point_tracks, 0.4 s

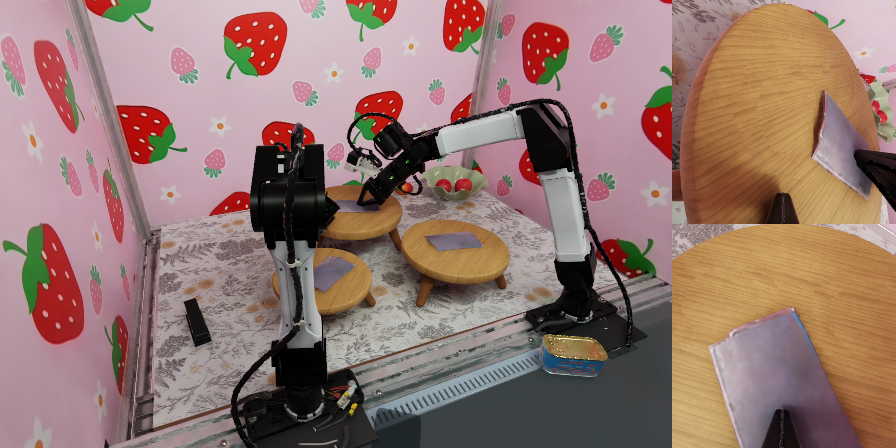R 70 -59 1035, -60 51 61, 42 -45 79, 0. L -26 -16 975, 24 5 97, 65 -75 -12, 0. Camera 612, -1 -86 -51
0: (393.0, 175.5, 0.962)
1: (360.7, 203.4, 1.027)
2: (363.5, 200.4, 1.043)
10: (311.4, 213.9, 0.859)
11: (328.3, 214.5, 0.974)
12: (323.2, 220.5, 0.977)

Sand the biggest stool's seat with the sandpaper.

0: (395.2, 154.6, 0.934)
1: (361.3, 183.9, 1.000)
2: (364.2, 181.1, 1.016)
10: (312.2, 208.4, 0.848)
11: (329.2, 209.3, 0.963)
12: (324.0, 215.3, 0.966)
